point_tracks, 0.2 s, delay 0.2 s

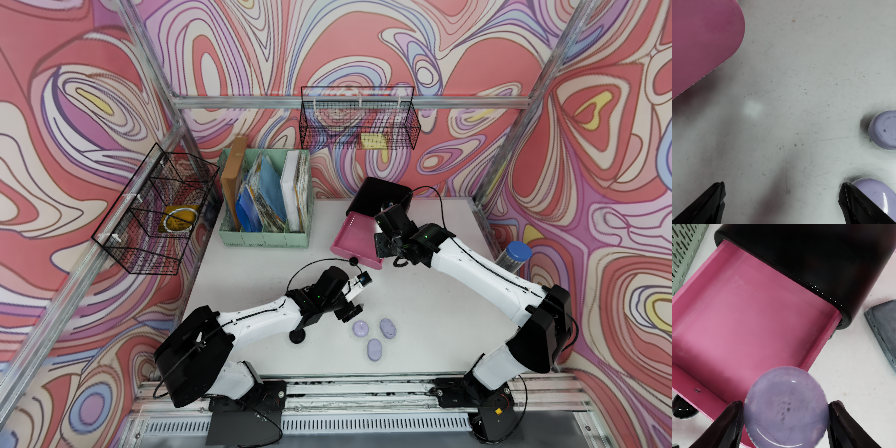R 153 52 817, -6 -1 100, 99 -15 6, 51. L 53 214 836, 56 8 82, 48 77 -41, 72. Camera 881, 0 -64 -77
0: (399.7, 244.7, 0.697)
1: (376.1, 243.3, 0.814)
2: (399.3, 239.6, 0.819)
10: (330.8, 300.3, 0.737)
11: (361.5, 308.2, 0.817)
12: (346.1, 281.6, 0.854)

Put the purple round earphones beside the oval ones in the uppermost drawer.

0: (382.6, 227.6, 0.741)
1: (362.3, 224.8, 0.856)
2: (379.1, 222.4, 0.863)
10: (340.1, 304.1, 0.732)
11: (360.7, 327.7, 0.802)
12: (352.4, 296.8, 0.854)
